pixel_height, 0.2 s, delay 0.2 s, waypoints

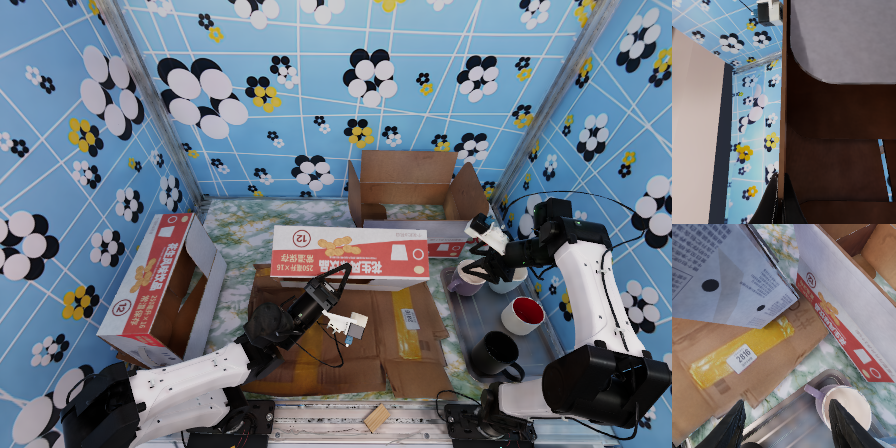R 331 622 413, -57 74 35, 53 1 85, 59. L 24 559 347, 69 -28 67, -5 90 42, 3. Camera 886, 1 76 64, 100 -1 0

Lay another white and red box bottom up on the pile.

R472260264500499500501 L343278311519509492497
